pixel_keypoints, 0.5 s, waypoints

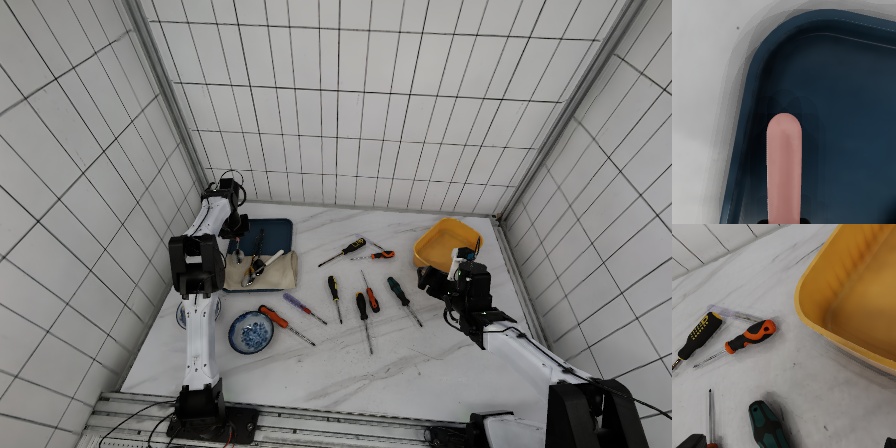R 271 145 847, -18 -25 95, 88 38 27, 80. L -345 42 1059, -11 46 88, 96 -17 21, 11. Camera 857, 2 -67 -74

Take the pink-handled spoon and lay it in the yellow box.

R602593514562553490581574511 L392482423412502433407505439
